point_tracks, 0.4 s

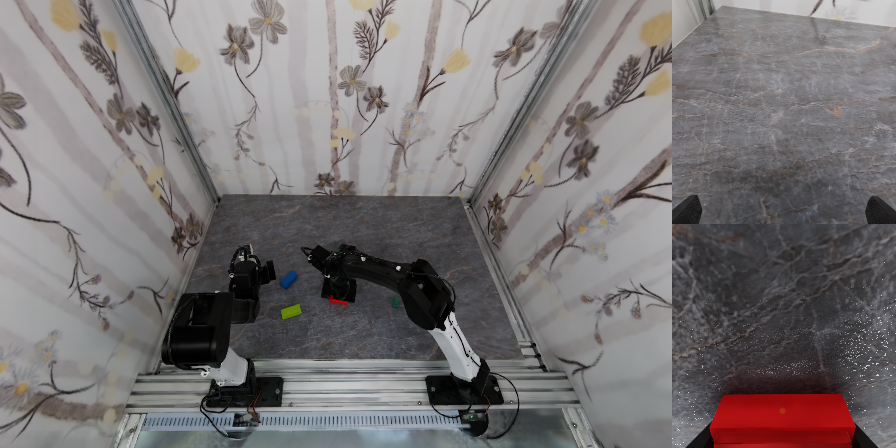R 10 253 932, 0 64 76, 99 13 -10, 63. L -284 139 958, -17 -40 90, 98 -17 11, 95. Camera 899, 1 -63 -77
0: (339.4, 281.1, 0.841)
1: (327.1, 296.3, 0.937)
2: (351.1, 300.1, 0.928)
10: (251.1, 284.1, 0.850)
11: (271.3, 260.7, 0.965)
12: (238.0, 266.7, 0.952)

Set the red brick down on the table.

0: (341.2, 273.4, 0.812)
1: (329.7, 290.9, 0.906)
2: (351.4, 292.8, 0.901)
10: (251.1, 284.1, 0.850)
11: (271.3, 260.7, 0.965)
12: (238.0, 266.7, 0.951)
